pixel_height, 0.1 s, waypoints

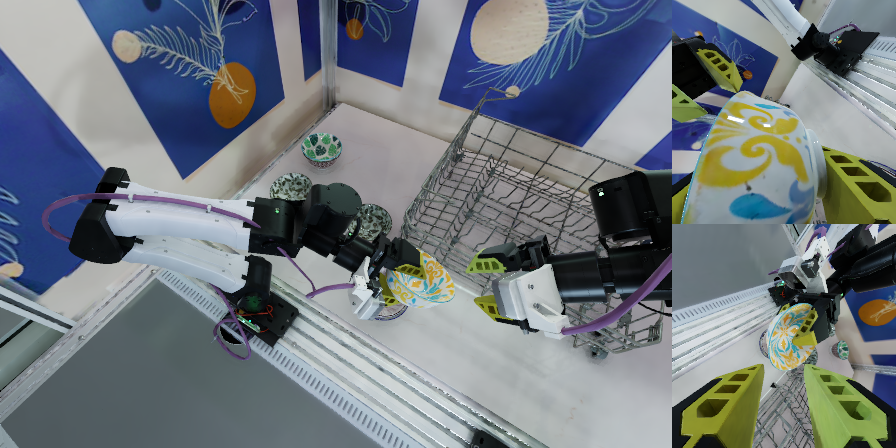R 199 404 181, -72 67 21, -27 -55 79, 38. L 125 476 213, 87 32 -37, -44 85 -30, 49. Camera 708, 0 82 58, 100 0 0

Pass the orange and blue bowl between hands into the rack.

R485289304481513505514 L411286232500502499483
